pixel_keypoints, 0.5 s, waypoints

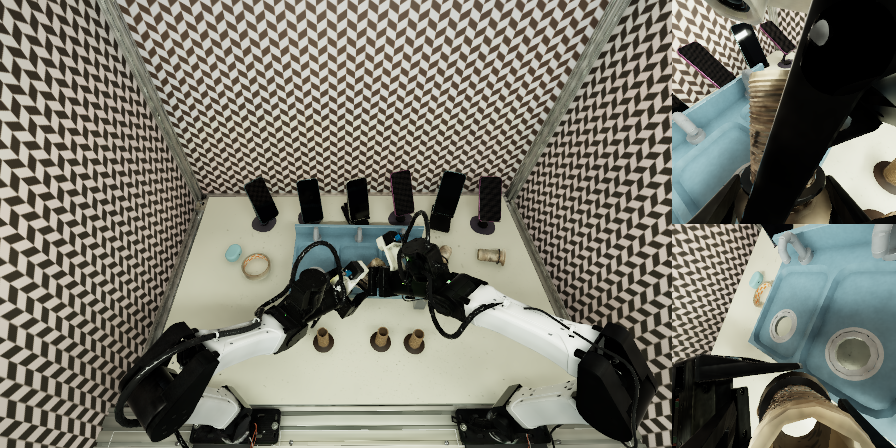R 75 133 804, -72 3 69, 69 8 72, 66. L 64 146 819, 77 -24 59, 55 72 -43, 56. Camera 892, -1 -63 -78

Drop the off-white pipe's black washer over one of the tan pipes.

R573590505519583505543581509 L488614500533600505519573495
